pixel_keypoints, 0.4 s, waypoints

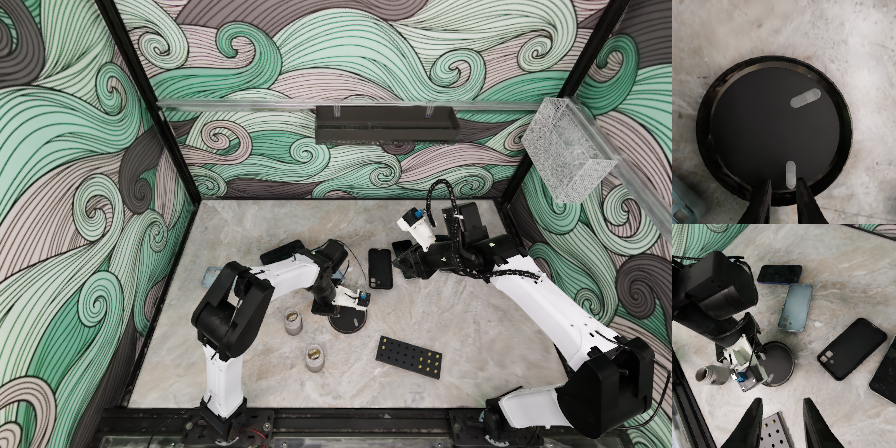R 154 86 798, -67 17 73, 65 -35 68, 29. L -2 240 937, 27 63 73, -18 78 -60, 20. Camera 908, 0 -64 -77

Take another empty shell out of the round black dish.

R609546500558562497570547503 L487601513497645506500622513
